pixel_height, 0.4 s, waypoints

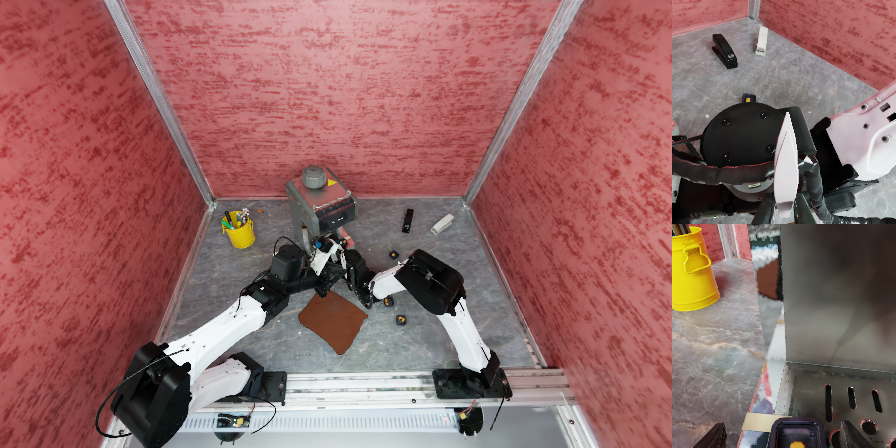R -41 801 544, -63 25 74, 76 0 65, 56. L 20 664 388, 81 38 45, 55 -24 -80, 8. Camera 870, 1 77 64, 100 -1 0

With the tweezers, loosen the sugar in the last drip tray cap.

R324255047497501496501 L341271206500500500492
